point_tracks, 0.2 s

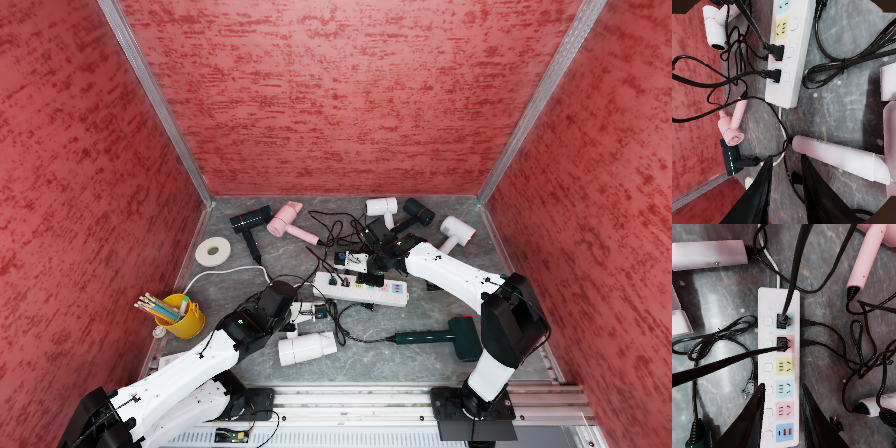R 70 152 843, -39 40 83, 12 -87 48, 36. L -114 217 796, 25 -4 97, 6 100 3, 31. Camera 877, 0 -62 -78
0: (380.4, 263.2, 0.744)
1: (358.8, 284.0, 0.830)
2: (360.4, 266.1, 0.857)
10: (276.3, 316.4, 0.680)
11: (296.0, 310.2, 0.797)
12: (294.9, 292.1, 0.795)

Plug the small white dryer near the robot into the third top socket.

0: (389.5, 268.9, 0.710)
1: (366.0, 288.1, 0.799)
2: (365.4, 268.6, 0.821)
10: (271.0, 314.3, 0.674)
11: (290.6, 312.2, 0.790)
12: (286.8, 293.5, 0.794)
